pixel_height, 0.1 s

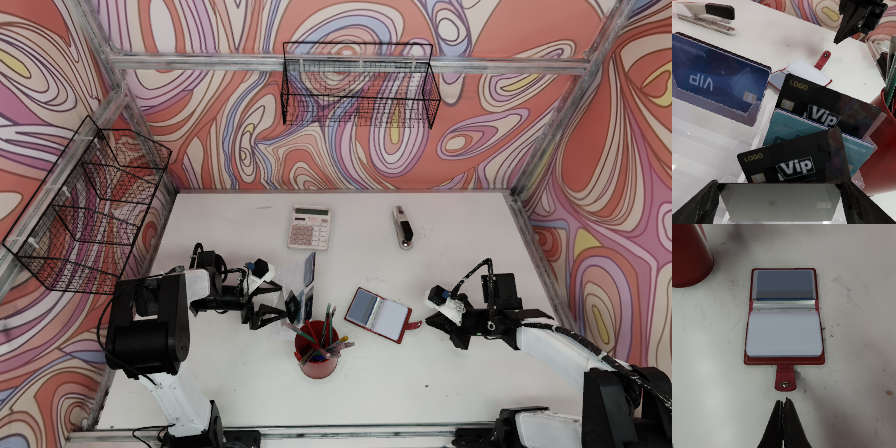R 235 815 368, -67 68 31, 42 0 91, 0. L -127 810 418, 90 40 15, 26 -24 -94, 85. Camera 891, 1 77 63, 100 -1 0

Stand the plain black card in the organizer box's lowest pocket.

R431322076500500500500 L278303082513503498496
